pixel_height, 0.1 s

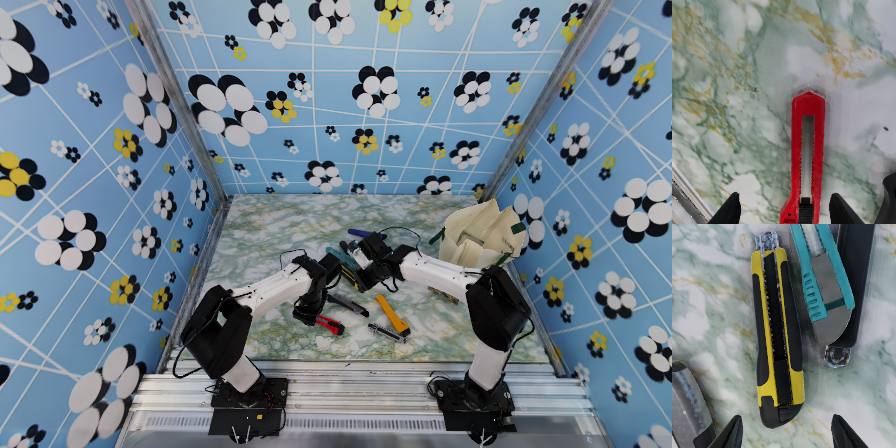R 94 818 445, -28 91 30, 78 3 63, 51. L -74 820 318, -6 100 -3, 39 5 92, 52. Camera 885, 0 77 64, 100 0 0

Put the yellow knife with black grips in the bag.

R359273073510495504501 L315311069503497494501
